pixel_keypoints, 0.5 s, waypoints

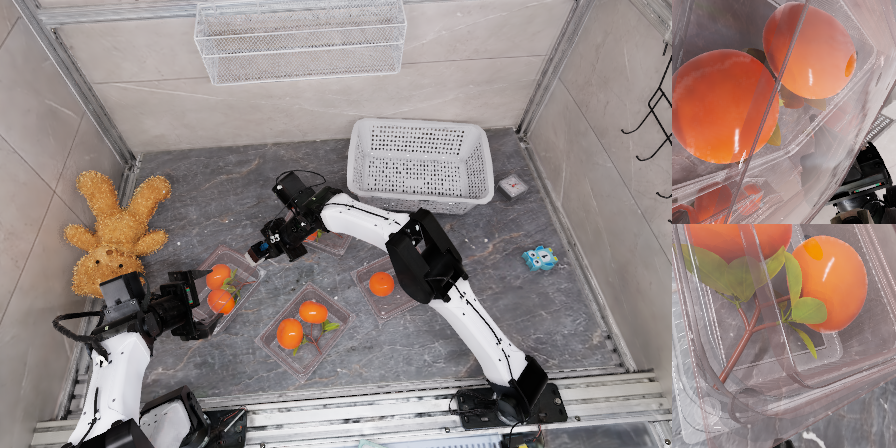R -166 80 958, -69 57 45, -59 -80 11, 0. L -256 145 850, 49 -19 85, -21 -97 -9, 88. Camera 889, -2 -55 -83

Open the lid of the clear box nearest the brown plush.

R465503507434550507429540507 L319637494366567495375648495
